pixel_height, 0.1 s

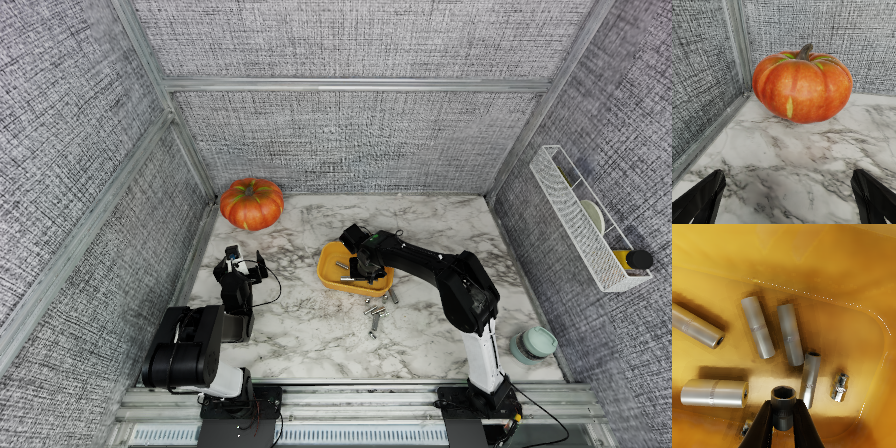R 95 831 461, -1 97 23, 100 0 3, 15. L -284 748 475, -23 18 96, 97 0 24, 92. Camera 872, 0 78 63, 100 0 0

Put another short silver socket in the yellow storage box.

R364278026499502499485 L242257124
